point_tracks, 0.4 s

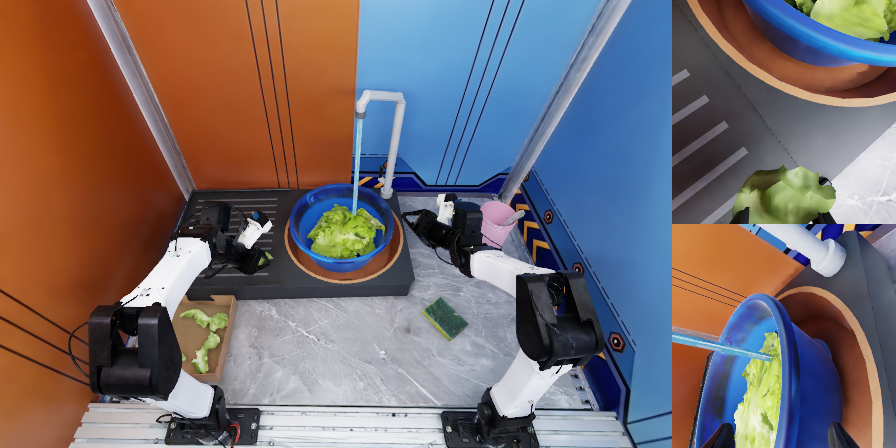R 209 -8 914, -57 -32 76, 58 50 65, 51. L -196 96 850, 43 26 86, 80 33 -50, 32. Camera 860, 0 -65 -76
0: (445.2, 236.3, 0.824)
1: (404.7, 214.8, 0.891)
2: (415.5, 227.4, 0.937)
10: (228.8, 251.8, 0.746)
11: (268.3, 264.3, 0.837)
12: (254.8, 256.8, 0.863)

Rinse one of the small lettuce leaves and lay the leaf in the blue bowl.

0: (445.2, 236.3, 0.824)
1: (404.6, 214.8, 0.891)
2: (415.5, 227.5, 0.938)
10: (248.4, 233.1, 0.759)
11: (285.9, 243.9, 0.852)
12: (272.2, 238.2, 0.876)
